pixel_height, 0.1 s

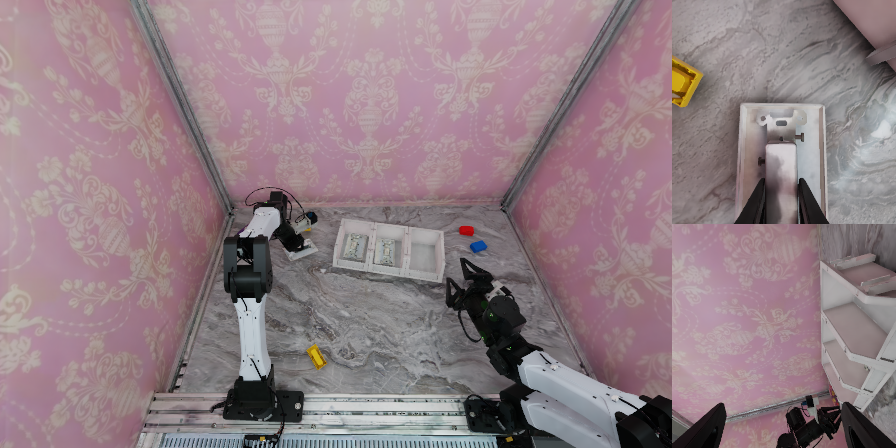R 310 701 427, -16 10 98, -23 96 -14, 80. L -157 840 629, 29 94 20, 57 0 -82, 21. Camera 897, -2 76 65, 100 3 0

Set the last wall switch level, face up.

R457272196500500500501 L300244094498492493479
